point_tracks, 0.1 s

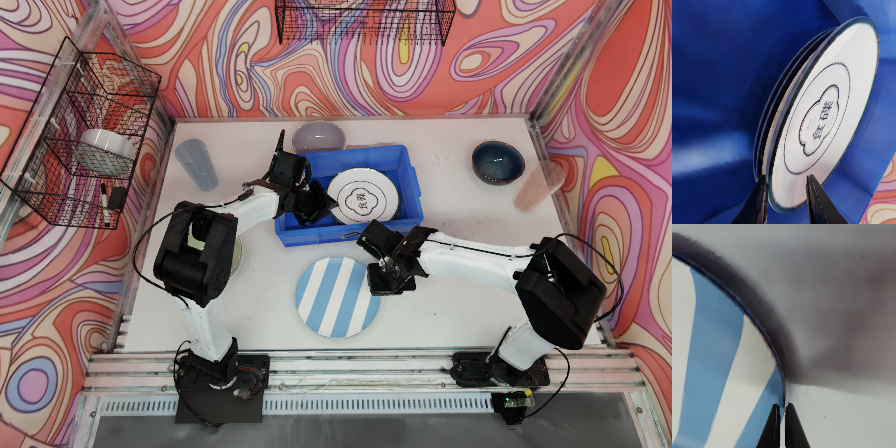R 107 155 895, -16 47 87, 98 0 19, 3. L -12 -42 972, 63 10 77, 63 -64 -43, 27. Camera 896, -1 -48 -88
0: (396.6, 271.2, 0.791)
1: (376.6, 289.6, 0.893)
2: (385.9, 289.3, 0.898)
10: (298.3, 200.8, 0.879)
11: (337.0, 201.7, 0.962)
12: (325.4, 213.8, 0.982)

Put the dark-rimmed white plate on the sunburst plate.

0: (395.7, 271.2, 0.789)
1: (375.6, 289.5, 0.891)
2: (384.7, 289.2, 0.896)
10: (289.7, 194.6, 0.844)
11: (332.7, 194.4, 0.921)
12: (321.0, 207.1, 0.944)
